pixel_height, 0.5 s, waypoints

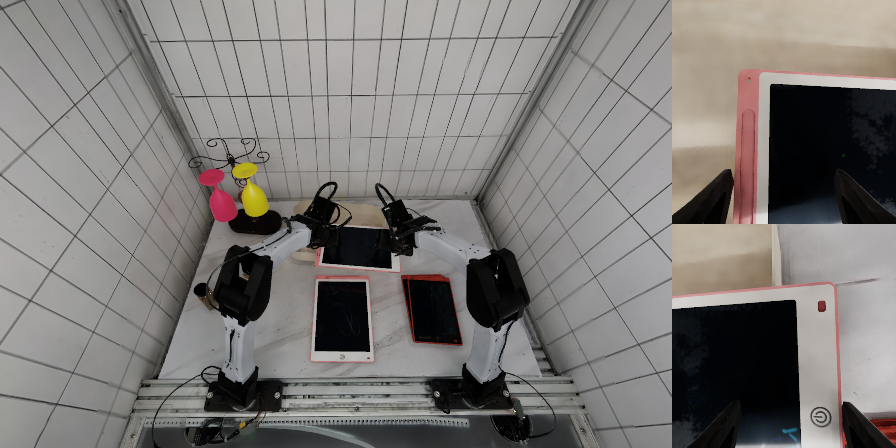R 179 791 548, -7 90 42, 98 14 -14, 71. L -37 789 577, 18 86 48, 98 -16 -8, 71. Camera 892, -1 77 63, 100 1 0

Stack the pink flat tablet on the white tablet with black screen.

R382243112510491514499 L336240105505508489499
